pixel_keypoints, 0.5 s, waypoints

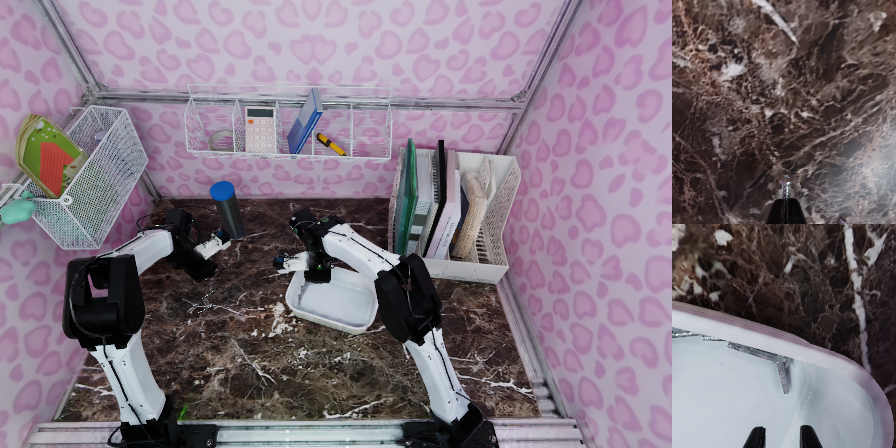R -58 146 939, -15 54 83, 0 -84 55, 18. L -362 141 975, 17 45 88, 77 50 -41, 3. Camera 876, 1 -64 -77

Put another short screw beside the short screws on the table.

R484558531478598525480575530 L353555509378580509375575505
